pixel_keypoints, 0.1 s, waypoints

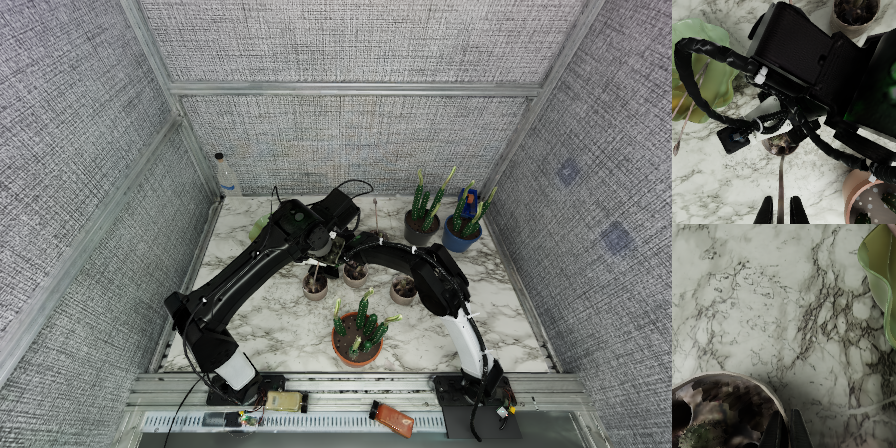R -79 160 927, -69 48 54, -10 -80 58, 6. L -35 65 711, 3 23 97, 92 37 -11, 11. Camera 876, 1 -64 -77

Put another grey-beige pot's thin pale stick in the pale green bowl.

R501548497477580491476562502 L479534477488547481480541480
